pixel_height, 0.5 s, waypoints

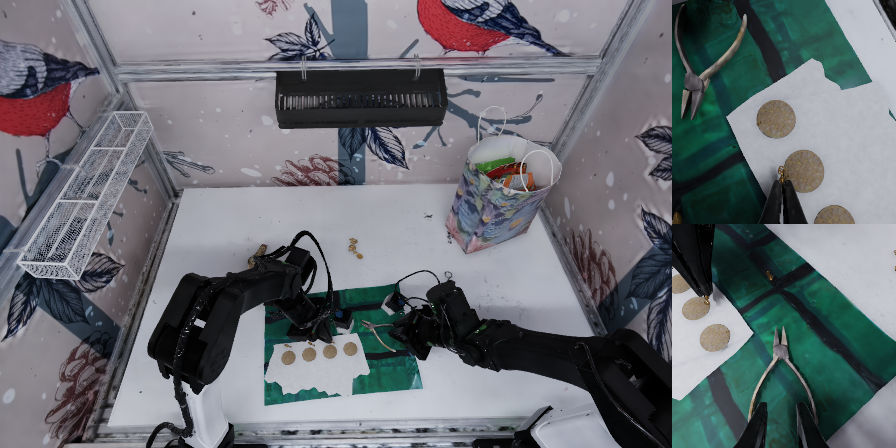R 128 835 376, -62 70 36, 50 0 86, 22. L -29 856 367, 52 82 -23, -35 -4 -94, 4. Camera 886, -1 77 64, 100 1 0

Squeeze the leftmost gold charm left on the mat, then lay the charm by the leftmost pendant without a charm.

R396330051500500500499 L327336033503497499497
